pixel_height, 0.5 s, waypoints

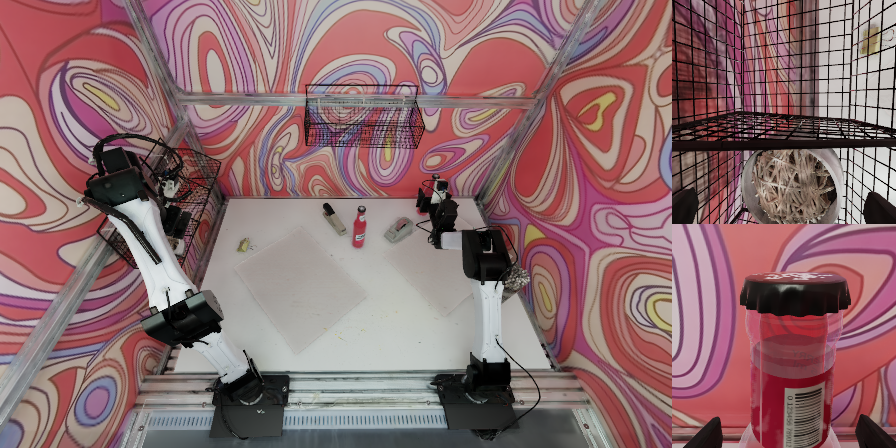R 378 756 797, -1 -1 100, 100 1 1, 77. L -430 533 432, -33 88 36, 93 36 -3, 93. Camera 883, 1 77 64, 100 -1 0

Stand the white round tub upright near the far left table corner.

R427195104489499499501 L161226348499500499501
